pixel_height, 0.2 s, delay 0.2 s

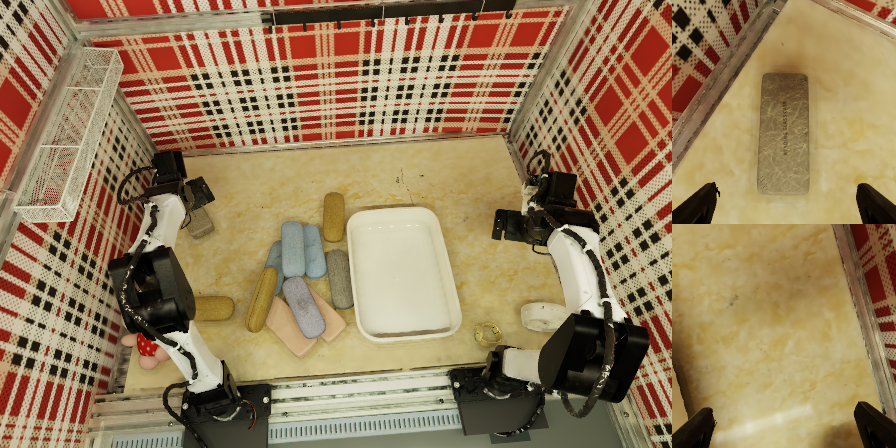R 412 808 455, 10 89 45, 98 -2 -18, 92. L -414 838 566, -30 82 49, 84 -1 54, 92. Camera 977, -2 86 51, 100 2 0

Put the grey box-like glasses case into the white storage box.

R516236167492496503500 L186208107477496487500
